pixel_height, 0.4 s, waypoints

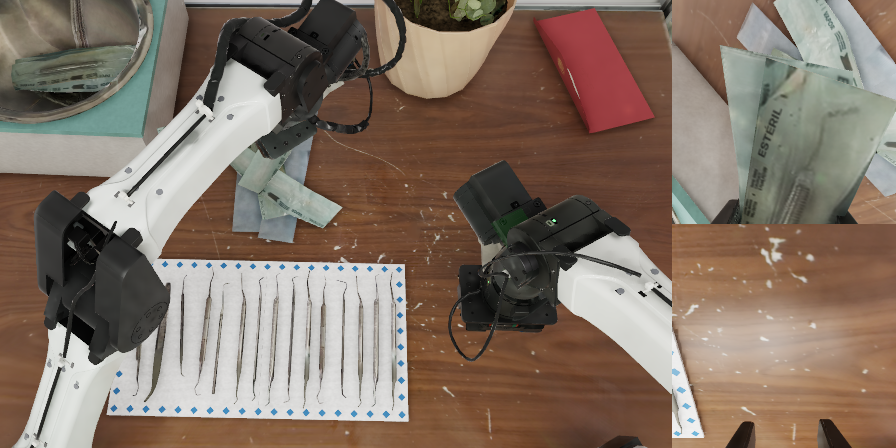R 195 762 208, 0 100 -1, 100 0 -2, 35. L -90 702 450, -30 86 41, 51 51 -69, 47. Camera 850, 1 92 40, 100 -1 0

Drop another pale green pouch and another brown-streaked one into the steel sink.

R490316088500500500501 L223070207511540508455
